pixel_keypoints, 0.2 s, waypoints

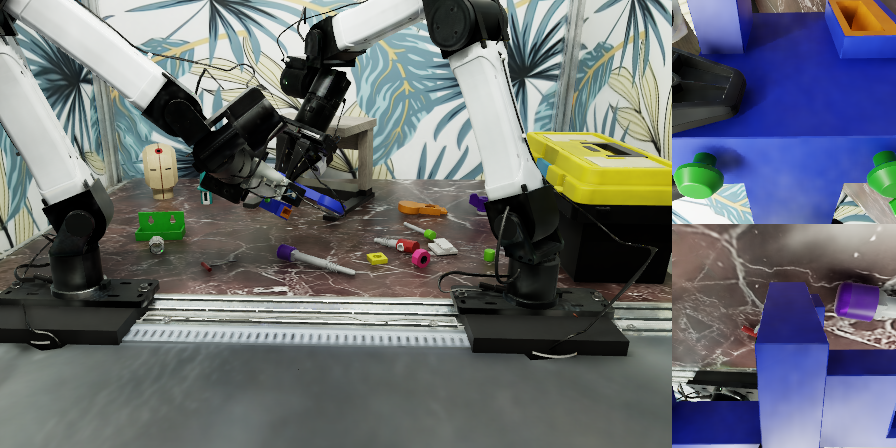R -87 -78 895, -46 89 -5, 84 41 -36, 18. L -150 -84 898, 5 5 100, -44 90 -2, 40. Camera 354, 0 -95 -32

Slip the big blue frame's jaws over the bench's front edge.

R481335500443427496453433504 L395409510407452508422408508
